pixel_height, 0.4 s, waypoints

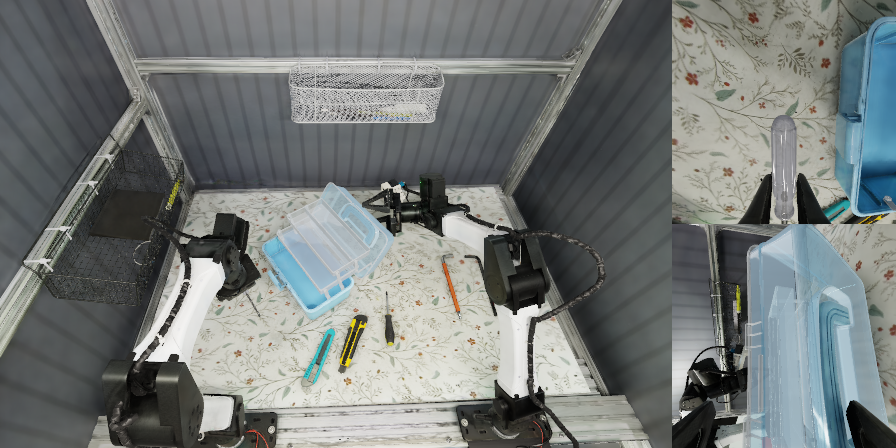R 96 705 608, -98 17 6, 18 98 7, 90. L -225 727 398, -5 96 28, 82 -12 57, 15. Camera 879, 0 77 63, 100 -1 0

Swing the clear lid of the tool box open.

R369213179503501501501 L242286151500500500485
